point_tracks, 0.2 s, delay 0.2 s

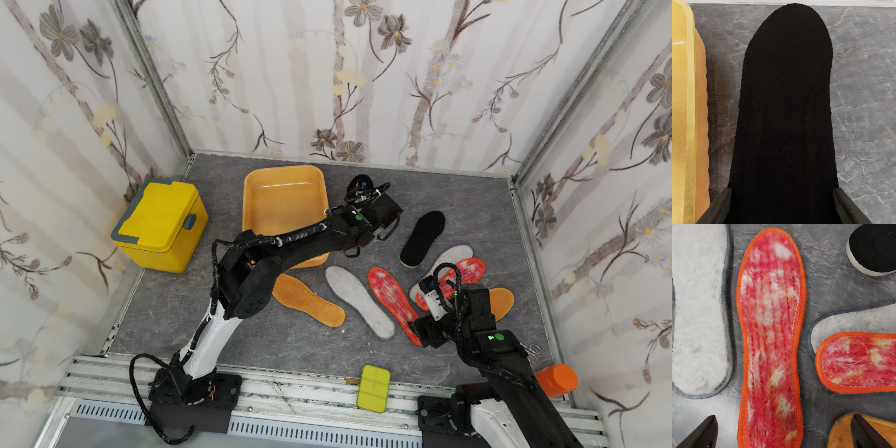R 217 225 850, -33 3 94, 86 -41 31, 81. L 61 -9 950, 0 -17 99, 100 5 0, 61. Camera 892, 2 -57 -82
0: (457.3, 328.9, 0.736)
1: (408.6, 326.7, 0.834)
2: (440.8, 306.4, 0.865)
10: (361.4, 228.9, 0.832)
11: (373.3, 221.5, 0.950)
12: (343.6, 219.9, 0.950)

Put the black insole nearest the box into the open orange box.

0: (457.3, 328.9, 0.736)
1: (408.8, 326.5, 0.834)
2: (440.6, 306.5, 0.865)
10: (304.9, 226.1, 0.792)
11: (318.7, 215.1, 0.910)
12: (294.2, 215.2, 0.907)
